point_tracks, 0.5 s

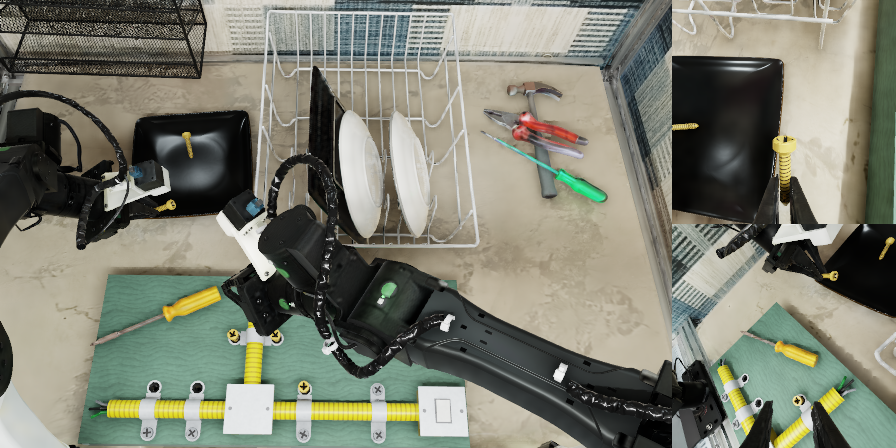R -117 72 705, -71 1 70, 61 -48 62, 28. L -283 -21 869, 58 13 80, 21 93 -30, 7. Camera 881, 2 -42 -91
0: (306.5, 289.5, 0.620)
1: (225.8, 293.6, 0.690)
2: (254.3, 271.9, 0.720)
10: (73.2, 196.8, 0.773)
11: (149.6, 218.1, 0.865)
12: (147.6, 201.7, 0.873)

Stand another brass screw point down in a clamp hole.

0: (283.1, 285.5, 0.618)
1: (198.0, 281.6, 0.679)
2: (228.3, 261.7, 0.711)
10: (75.5, 296.0, 0.694)
11: (176.7, 276.6, 0.744)
12: (172.0, 262.6, 0.750)
